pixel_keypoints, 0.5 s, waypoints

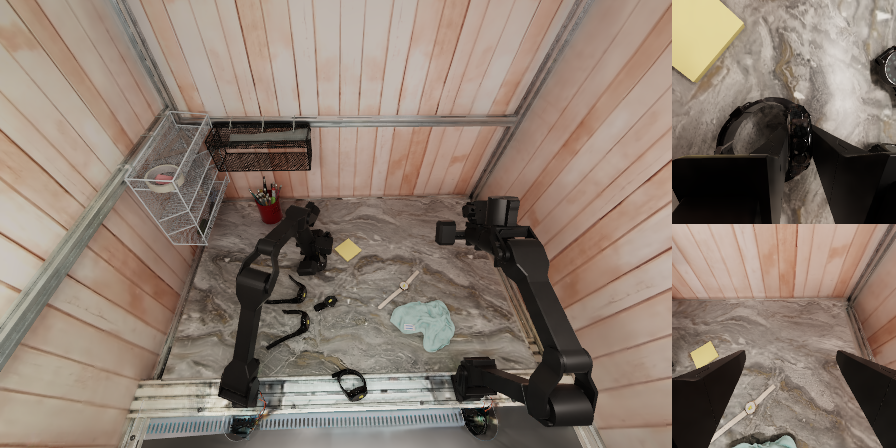R 347 7 764, -4 -21 98, 100 -1 4, 86. L -67 144 980, 26 71 65, -13 70 -70, 14. Camera 892, 0 -63 -78

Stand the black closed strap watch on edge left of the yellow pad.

L470523490481561495481553485
